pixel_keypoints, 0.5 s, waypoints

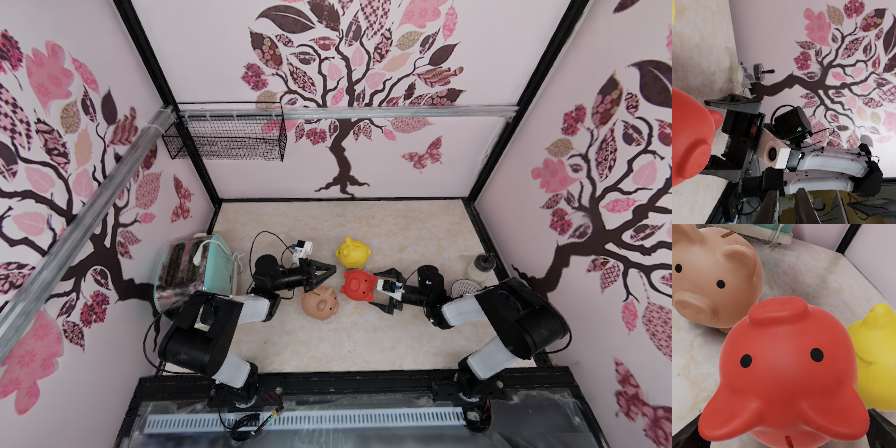R 126 209 873, -87 -4 49, 22 -92 32, 89. L -12 134 784, 98 -17 15, 2 -59 -81, 9. Camera 883, 0 -65 -76

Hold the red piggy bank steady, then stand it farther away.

R573601500532618501540563497 L455581500496566505496571496
